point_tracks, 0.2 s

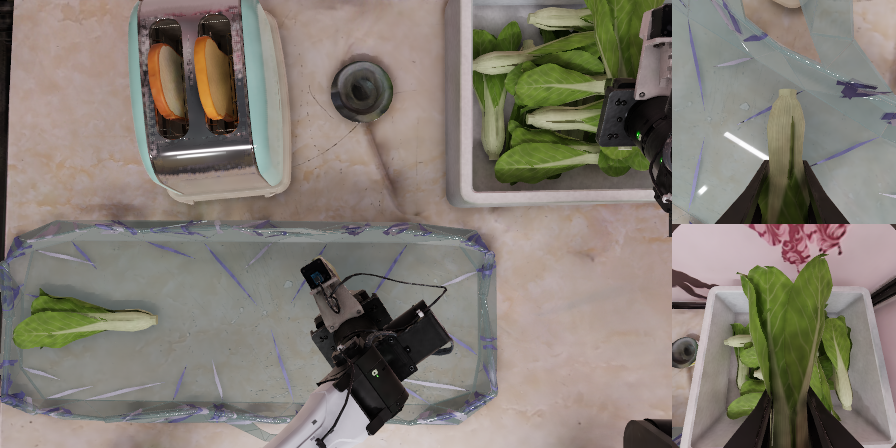R 339 -160 736, 3 -56 83, 100 -1 -5, 30. L 10 115 899, -18 -32 93, 85 -52 -2, 35. Camera 953, -3 -4 -100
0: (666.2, 132.4, 0.637)
1: (603.1, 88.0, 0.737)
2: (646.7, 87.2, 0.735)
10: (361.2, 347.0, 0.787)
11: (359.7, 294.4, 0.898)
12: (326.8, 314.4, 0.899)

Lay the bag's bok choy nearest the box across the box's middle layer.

0: (648.2, 120.0, 0.693)
1: (593.1, 83.3, 0.796)
2: (629.3, 83.0, 0.794)
10: (367.4, 344.5, 0.818)
11: (363.2, 295.5, 0.929)
12: (333.7, 312.8, 0.929)
